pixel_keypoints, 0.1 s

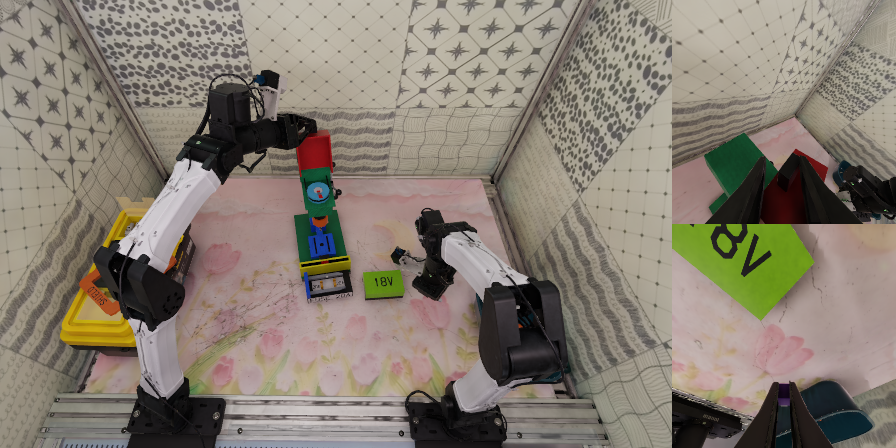R 239 170 870, 11 59 80, 65 -65 40, 13. L -68 -219 761, 72 -36 60, 69 25 -68, 35. Camera 883, 0 -60 -80

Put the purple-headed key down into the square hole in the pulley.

R594549444577576471582568464 L424368497477353501463352496
